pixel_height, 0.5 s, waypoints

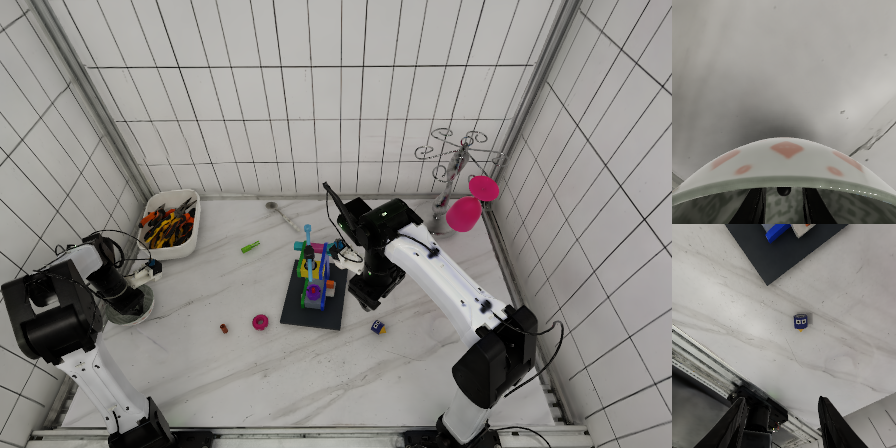R 76 672 372, 0 100 1, 67 -1 74, 55. L -541 868 445, 0 100 0, 84 0 -54, 24. Camera 893, -1 76 65, 100 1 0

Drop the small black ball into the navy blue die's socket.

R390312151487489486501 L135309026500500499499
